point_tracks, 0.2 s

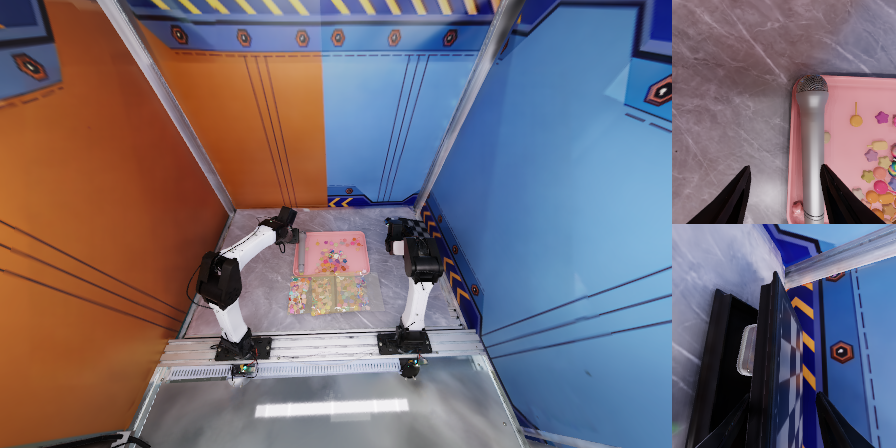R 376 45 1034, 65 -23 72, 49 -60 -63, 52. L -221 69 938, -4 20 98, 100 -6 6, 56. Camera 892, 0 -65 -76
0: (397.3, 238.9, 0.948)
1: (402.2, 236.3, 1.057)
2: (412.0, 228.5, 1.011)
10: (284.6, 234.9, 0.821)
11: (297.9, 237.9, 0.940)
12: (281.9, 238.9, 0.936)

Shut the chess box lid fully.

0: (396.1, 241.5, 0.958)
1: (401.6, 238.5, 1.067)
2: (412.1, 230.7, 1.015)
10: (284.6, 234.9, 0.821)
11: (298.0, 237.9, 0.940)
12: (281.9, 238.9, 0.936)
